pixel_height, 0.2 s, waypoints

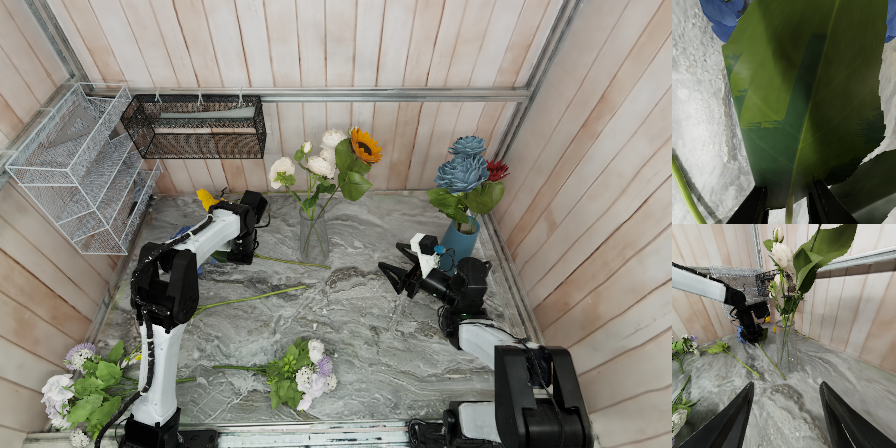R 131 687 463, -77 5 63, 64 6 77, 70. L -267 857 578, -23 95 20, 6 -19 98, 30. Camera 901, 0 77 63, 100 0 0

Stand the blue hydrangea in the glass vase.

R388253227507492500501 L242256046501500500499
